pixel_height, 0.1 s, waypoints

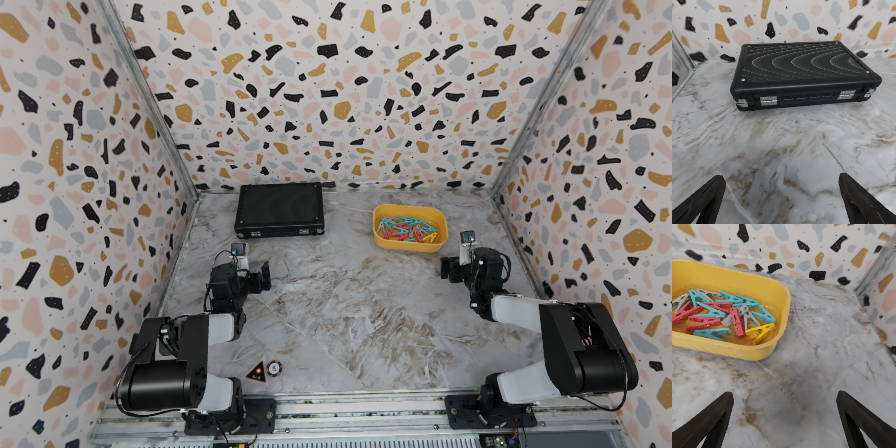R 378 782 529, 3 48 87, 99 -15 5, 86. L -230 786 494, 5 40 91, 100 -3 -4, 94. Camera 879, 1 77 64, 100 -2 0

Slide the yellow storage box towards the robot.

R459248113476503512490
